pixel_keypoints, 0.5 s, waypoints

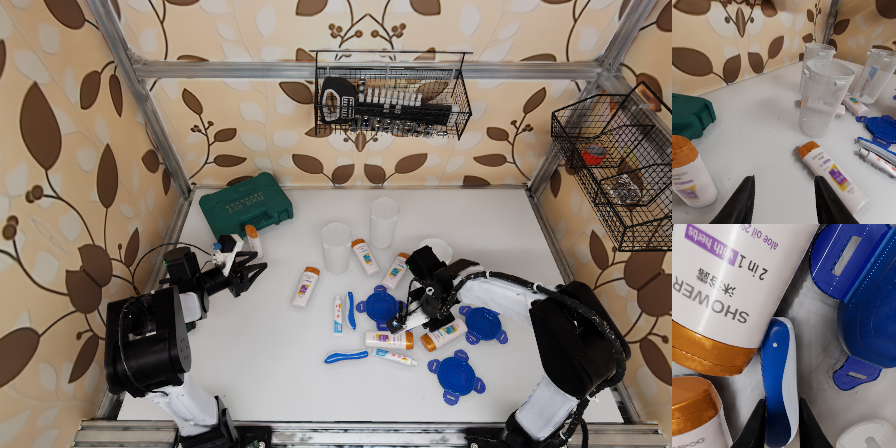R 216 235 923, -6 53 85, -44 -78 45, 24. L -194 92 910, 77 -34 54, 63 54 -55, 42. Camera 887, -1 -63 -78

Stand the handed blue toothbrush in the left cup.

R594587434568634423563613423 L397586434453575426444550428
